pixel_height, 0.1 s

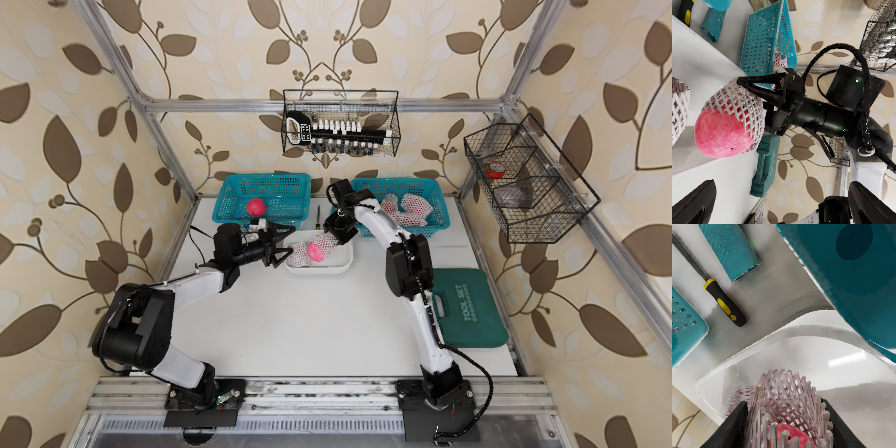R -17 804 590, -38 91 13, 70 38 -60, 50. L -141 698 501, 84 22 49, 19 -97 13, 93. Camera 890, 0 78 63, 100 1 0

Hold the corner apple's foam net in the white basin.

R334234112496509507490 L291239200505504507501
